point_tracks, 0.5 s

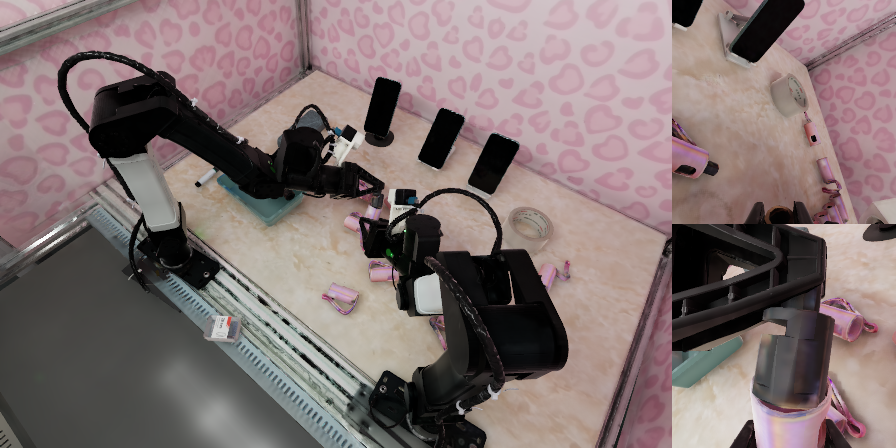R 76 -4 798, -43 -50 75, 86 2 51, 31. L 86 -81 785, 96 9 26, 27 -2 -96, 13. Camera 733, 0 -58 -81
0: (402.2, 253.4, 0.708)
1: (361.3, 221.9, 0.786)
2: (380.3, 222.4, 0.811)
10: (321.7, 179.2, 0.753)
11: (379.4, 184.9, 0.769)
12: (373.7, 186.8, 0.801)

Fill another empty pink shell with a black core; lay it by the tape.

0: (402.2, 252.8, 0.706)
1: (367.4, 220.5, 0.791)
2: (375.0, 220.7, 0.801)
10: (320.8, 182.5, 0.750)
11: (377.3, 191.4, 0.772)
12: (374.4, 188.8, 0.790)
